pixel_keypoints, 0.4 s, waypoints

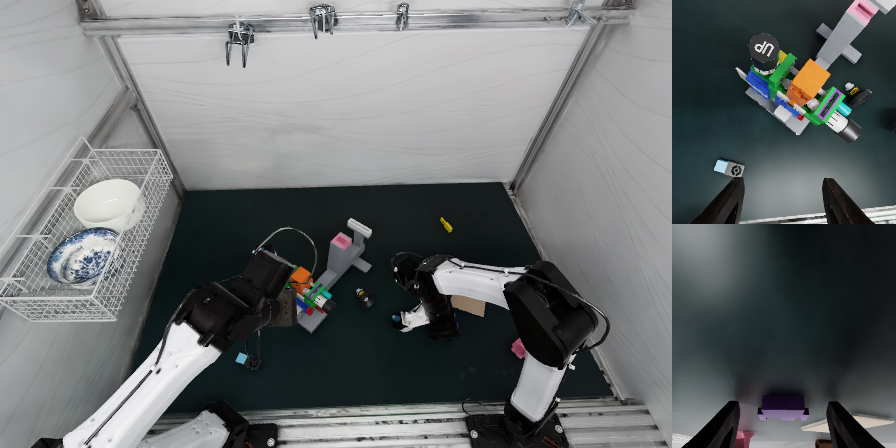R 278 260 901, 37 59 72, -5 -76 65, 63. L -120 164 714, 10 14 99, 99 -6 -9, 59. Camera 875, -1 -64 -77

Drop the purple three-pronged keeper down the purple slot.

R599622500609663516605639487 L423629500460618500425621499
